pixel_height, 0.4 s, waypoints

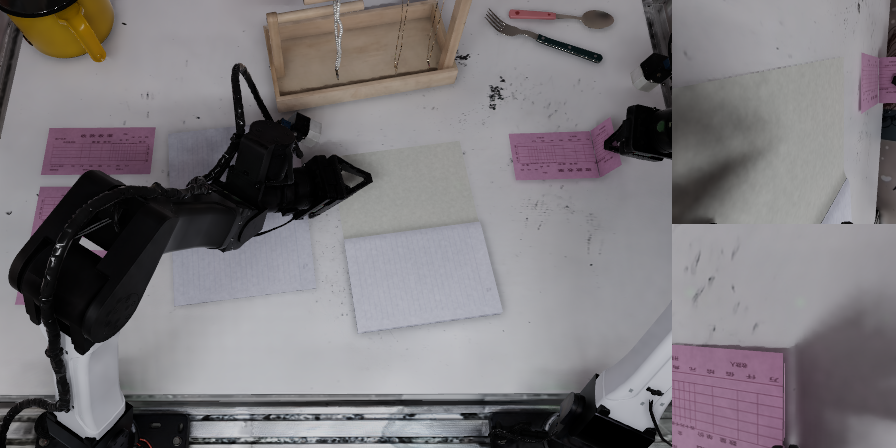R 422 811 433, -34 89 30, 94 35 0, 0. L 21 820 368, 81 50 29, 52 -85 0, 49. Camera 852, -1 94 35, 100 1 0

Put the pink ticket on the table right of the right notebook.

R614143043499500499541 L349198005492498506501
